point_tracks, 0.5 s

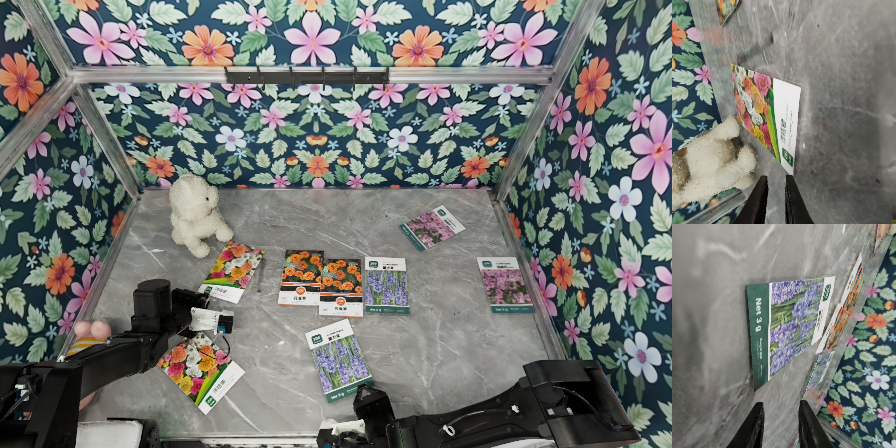R 59 348 783, -21 -19 96, -29 -93 -24, 27. L -314 182 921, 24 -18 96, -19 96 22, 15. Camera 885, 0 -63 -77
0: (384.5, 437.2, 0.667)
1: (368.2, 404.1, 0.788)
2: (362.1, 385.3, 0.777)
10: (172.9, 320.8, 0.807)
11: (204.2, 306.6, 0.925)
12: (205.9, 293.3, 0.918)

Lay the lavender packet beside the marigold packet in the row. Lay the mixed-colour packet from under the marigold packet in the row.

0: (383.5, 439.6, 0.662)
1: (364.9, 413.2, 0.781)
2: (359.1, 392.2, 0.774)
10: (172.9, 320.7, 0.807)
11: (204.3, 306.5, 0.925)
12: (206.0, 293.1, 0.917)
